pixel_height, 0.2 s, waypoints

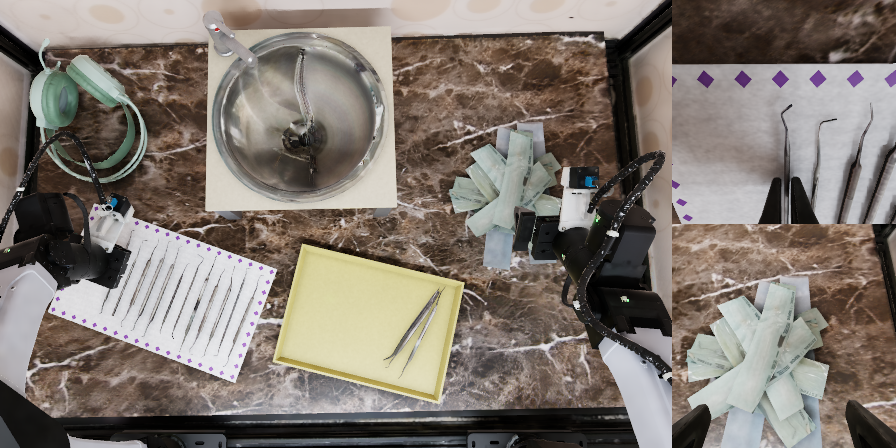R 333 771 122, -1 78 63, 100 -1 2, 94. L -409 864 51, 3 100 8, 94 0 -34, 5. Camera 885, -2 99 13, 100 2 0

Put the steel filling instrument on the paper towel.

R549212115500500500500 L118259023500499500508
